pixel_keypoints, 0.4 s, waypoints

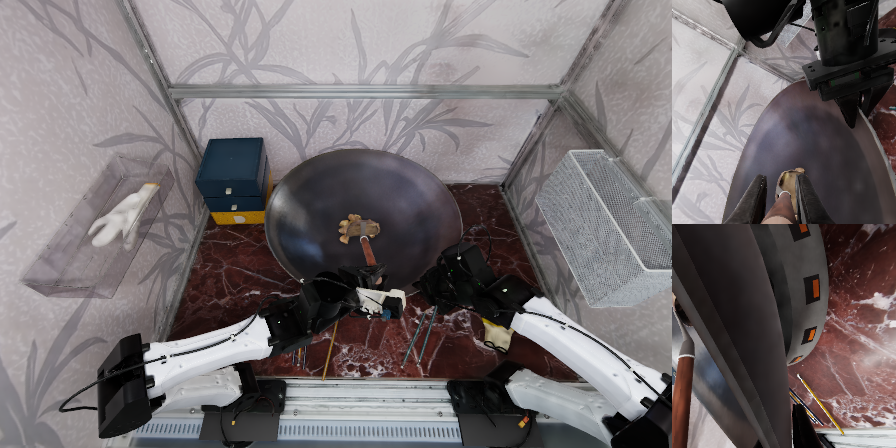R 207 160 777, -45 13 88, 37 93 5, 6. L 100 108 672, 76 -37 53, 20 91 36, 19. Camera 881, -1 -60 -80

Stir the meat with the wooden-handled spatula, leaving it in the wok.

R618599500580589501583599500 L502608469543569474541557482
